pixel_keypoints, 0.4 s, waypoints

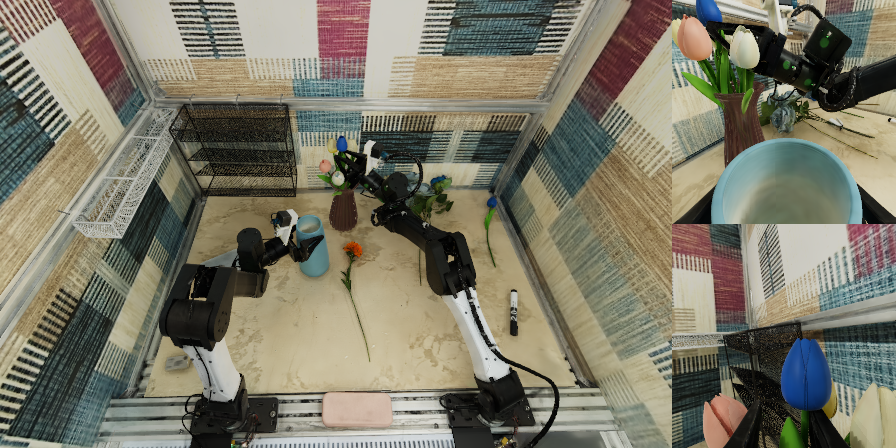R 15 -199 912, -77 -64 -4, 48 -62 62, 33. L -69 14 878, 81 -46 36, 58 63 -52, 77. Camera 884, 0 -62 -78

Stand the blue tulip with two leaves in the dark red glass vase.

R536438501501406496510391502 L438539500481517513471499488
